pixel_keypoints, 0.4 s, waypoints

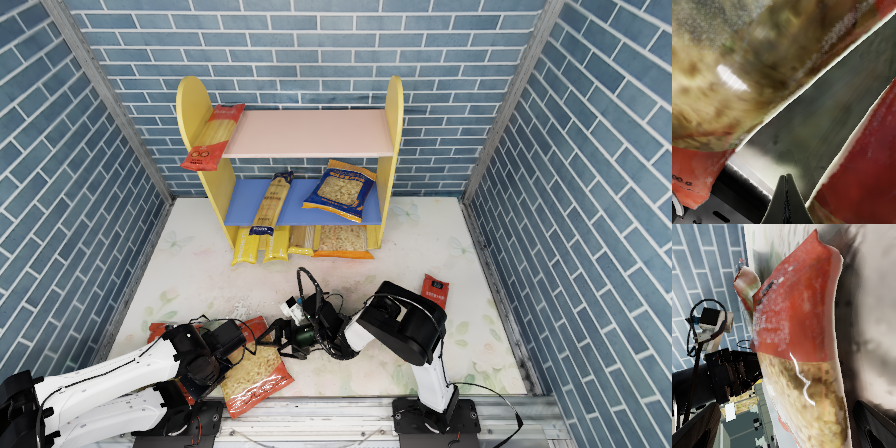R -171 320 813, -92 35 17, 36 58 73, 92. L -307 396 782, -11 64 76, 66 -53 53, 0. Camera 881, 0 -64 -77

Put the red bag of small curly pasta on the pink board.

R461671489409683491430699486 L371711503385724506380733507
